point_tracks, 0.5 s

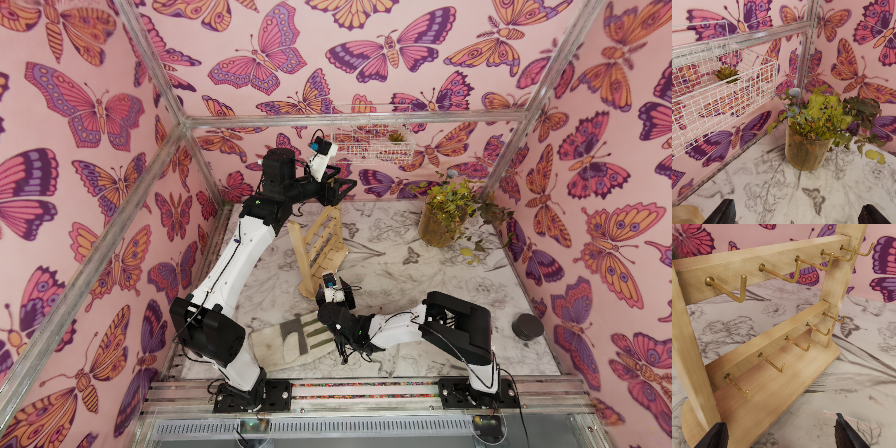R -15 189 865, -23 -54 81, 95 -30 6, 61. L 20 -118 707, 82 -31 48, 57 56 -60, 69. Camera 904, -2 -64 -77
0: (340.3, 316.1, 0.768)
1: (318.7, 288.8, 0.862)
2: (343.4, 280.7, 0.867)
10: (302.7, 189.1, 0.649)
11: (354.6, 185.8, 0.681)
12: (334.2, 169.8, 0.734)

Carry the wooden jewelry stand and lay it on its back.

0: (362.7, 296.9, 0.792)
1: (327.3, 281.9, 0.862)
2: (349.5, 267.1, 0.894)
10: (310.7, 221.5, 0.607)
11: (359.6, 211.0, 0.664)
12: (331.3, 197.9, 0.711)
